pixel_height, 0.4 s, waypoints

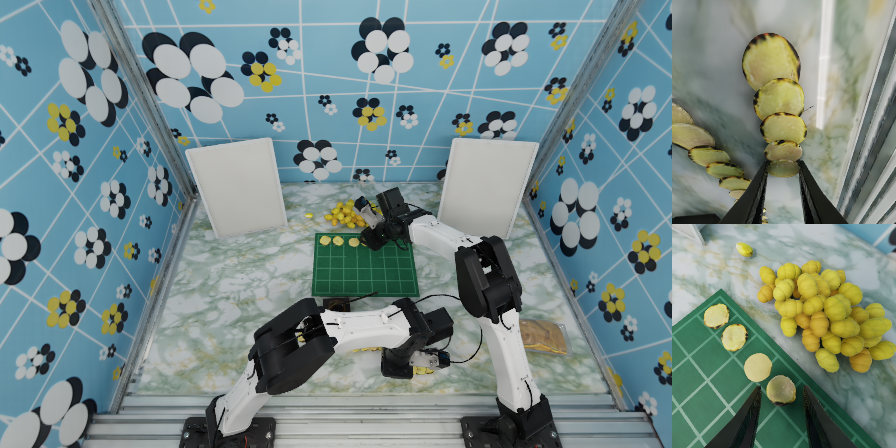R 87 849 631, -41 80 43, 72 0 69, 42. L 127 869 259, -1 100 0, -11 -1 -99, 31. Camera 882, -1 78 62, 100 1 0

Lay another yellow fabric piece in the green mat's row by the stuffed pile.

R382245063498490498509 L379336099500475476489
